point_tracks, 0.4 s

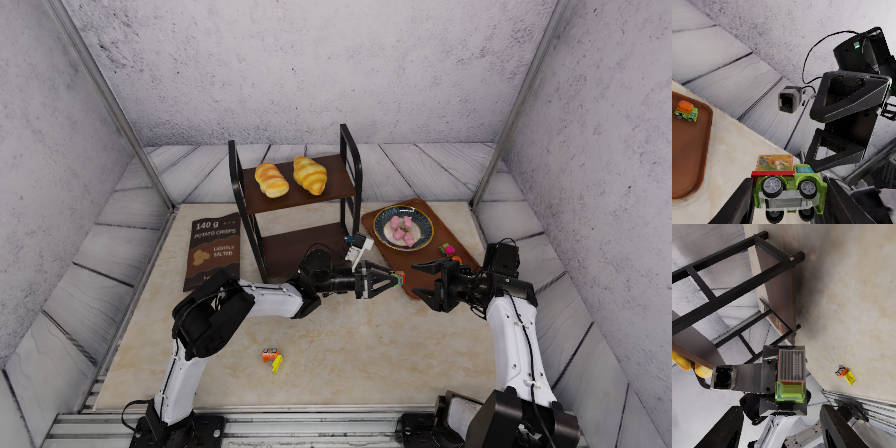R 192 129 760, -72 -7 69, 7 98 17, 54. L 134 131 793, 100 -5 -3, -2 16 -99, 46. Camera 886, -1 -66 -75
0: (468.8, 289.7, 0.678)
1: (417.1, 264.0, 0.754)
2: (417.8, 293.8, 0.767)
10: (341.6, 279.3, 0.796)
11: (392.5, 281.7, 0.761)
12: (388.6, 273.0, 0.825)

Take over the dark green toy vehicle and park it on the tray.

0: (468.8, 289.7, 0.678)
1: (417.1, 263.9, 0.754)
2: (417.8, 293.8, 0.767)
10: (341.6, 278.1, 0.794)
11: (392.2, 279.5, 0.762)
12: (389.1, 271.7, 0.816)
